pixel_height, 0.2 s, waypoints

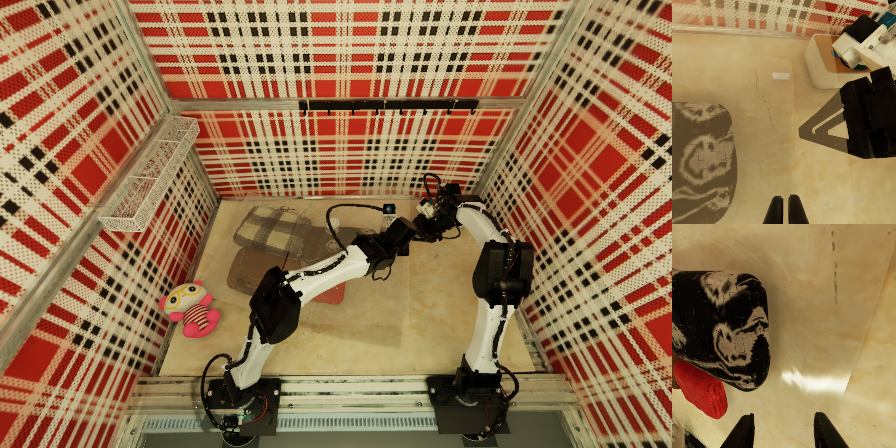R 264 764 572, -56 81 17, 82 57 0, 34. L 183 685 506, 33 60 73, 94 -28 -20, 4. Camera 892, 0 77 63, 100 0 0

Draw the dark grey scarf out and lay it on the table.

R405240113491499499499 L390223268505494483496
